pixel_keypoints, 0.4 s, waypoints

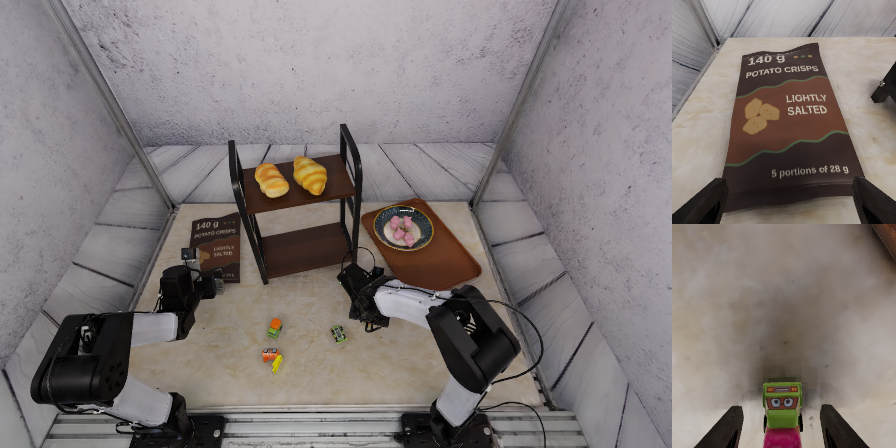R 98 252 914, 9 37 92, 96 19 -18, 54. L -390 145 943, -11 -33 94, 99 -7 10, 87. Camera 886, -1 -66 -75

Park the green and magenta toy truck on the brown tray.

R534625504520629503548639502 L355607500
